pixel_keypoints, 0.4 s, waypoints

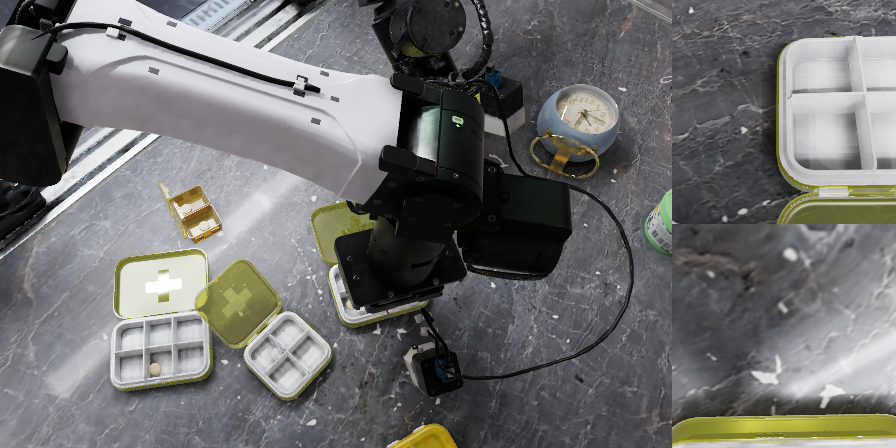R 52 66 567, -4 44 90, -96 24 -16, 18. L 156 -69 658, 49 82 29, -77 57 -30, 1. Camera 569, 0 -46 -89

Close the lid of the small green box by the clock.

R567536515562598513531610513 L587274503626418508636406506
